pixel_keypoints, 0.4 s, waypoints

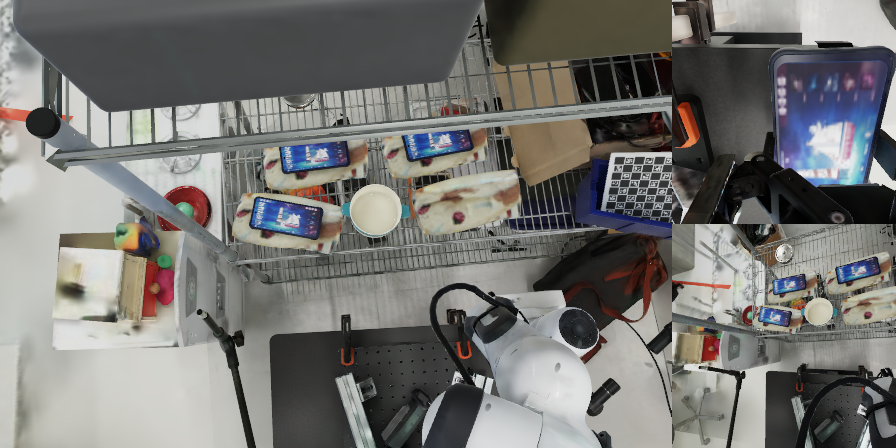R 409 287 1213, 2 32 95, 100 -9 1, 79. Camera 1311, 0 -19 -98

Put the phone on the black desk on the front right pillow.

R697665490667678491692675490
